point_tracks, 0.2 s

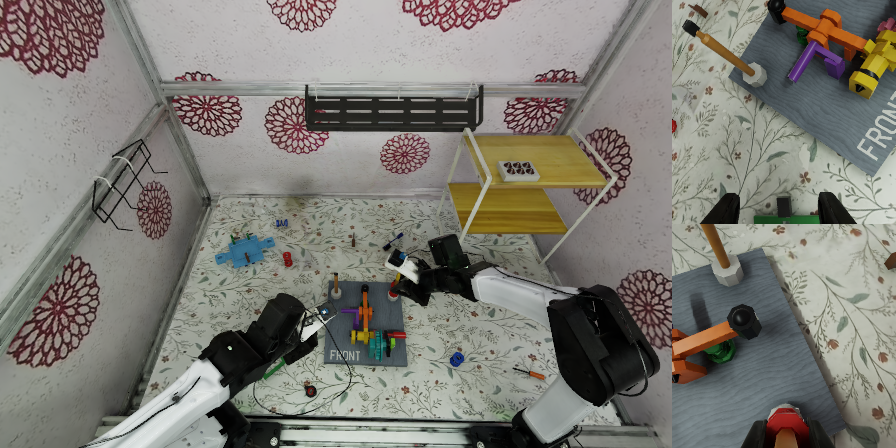R 165 167 840, -63 26 74, 41 -69 60, 25. L -67 231 714, 35 6 93, 51 82 -25, 43. Camera 833, -1 -65 -76
0: (435.9, 280.5, 0.752)
1: (394.9, 293.0, 0.827)
2: (399.8, 279.6, 0.854)
10: (279.1, 340.4, 0.602)
11: (313.5, 338.0, 0.707)
12: (300.0, 312.9, 0.722)

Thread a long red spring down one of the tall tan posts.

0: (436.0, 280.9, 0.751)
1: (394.5, 295.6, 0.823)
2: (401.3, 277.9, 0.858)
10: (279.1, 340.4, 0.603)
11: (313.4, 337.9, 0.707)
12: (300.0, 313.0, 0.722)
